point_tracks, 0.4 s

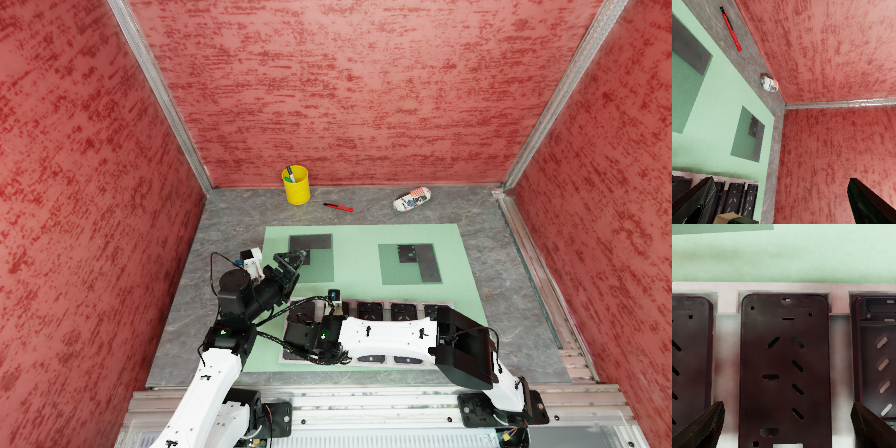R -2 288 838, 7 14 99, 100 0 -7, 86. L -93 103 758, 59 -48 65, 24 -67 -71, 94. Camera 883, -2 -61 -79
0: (331.7, 341.3, 0.719)
1: (315.9, 330.3, 0.841)
2: (355.1, 331.2, 0.834)
10: (261.1, 297.1, 0.680)
11: (301.6, 252.3, 0.718)
12: (294.4, 278.8, 0.798)

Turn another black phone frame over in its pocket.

0: (348.8, 330.0, 0.695)
1: (326.4, 320.1, 0.815)
2: (369.2, 321.6, 0.812)
10: (261.0, 297.1, 0.680)
11: (301.6, 252.2, 0.718)
12: (294.4, 278.9, 0.798)
